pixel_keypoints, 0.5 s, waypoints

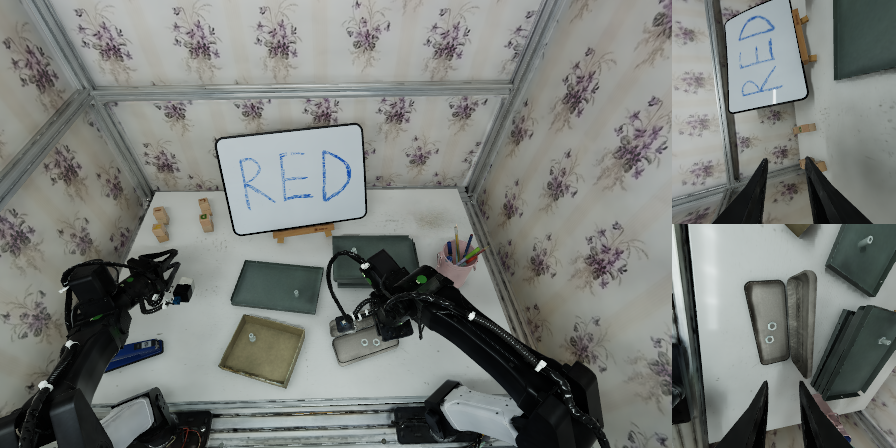R 102 219 768, -13 45 88, -23 -88 42, 28. L -387 84 811, 39 -49 78, -9 82 56, 34. Camera 863, 0 -65 -76

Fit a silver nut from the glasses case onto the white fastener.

R556639557550679540541645547 L296601500341567503337537498
